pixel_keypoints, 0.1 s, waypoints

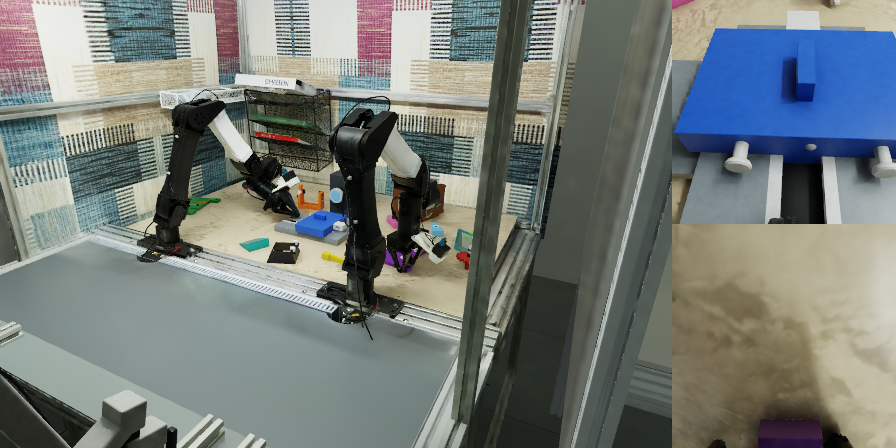R 186 104 1235, 0 92 39, -68 28 -68, 50. L -130 -35 1509, 78 59 -21, -47 33 -81, 1. Camera 576, 0 -93 -37

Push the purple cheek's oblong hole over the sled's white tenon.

R573498499574559489566564509 L432452500459484502461483497
